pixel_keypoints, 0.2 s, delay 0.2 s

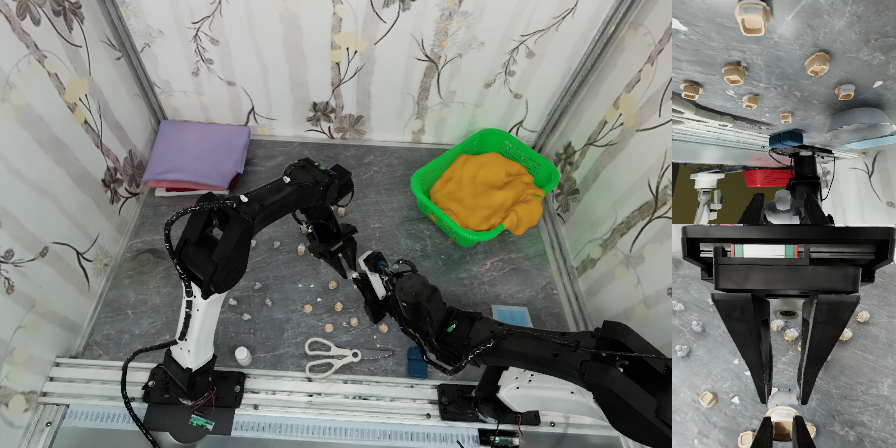R 52 121 829, -62 -33 71, 74 -55 39, 13. L 25 101 855, 41 84 35, 77 -53 36, 19. Camera 877, 2 -56 -83

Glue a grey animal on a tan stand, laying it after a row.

R565624500520590502528579499 L494503480522566479511579482
